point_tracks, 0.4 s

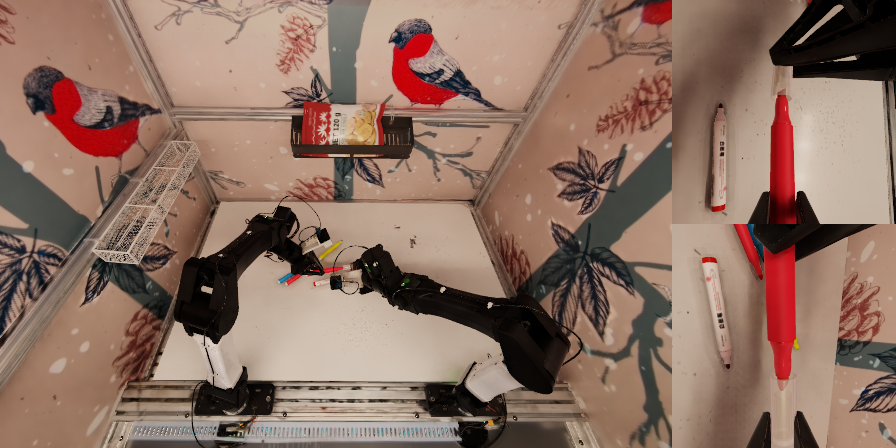R 56 133 839, -43 -12 90, -10 -98 -18, 14. L -50 142 829, 71 54 45, 19 46 -87, 14. Camera 874, 1 -64 -77
0: (375.6, 278.9, 0.732)
1: (354.5, 272.4, 0.842)
2: (353.5, 261.9, 0.836)
10: (288.7, 250.8, 0.776)
11: (320.6, 273.8, 0.814)
12: (319.0, 267.0, 0.844)

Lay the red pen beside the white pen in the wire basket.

0: (369.6, 281.8, 0.719)
1: (344.2, 273.9, 0.821)
2: (343.4, 267.7, 0.817)
10: (294.5, 250.6, 0.772)
11: (326.9, 272.1, 0.812)
12: (326.3, 267.9, 0.829)
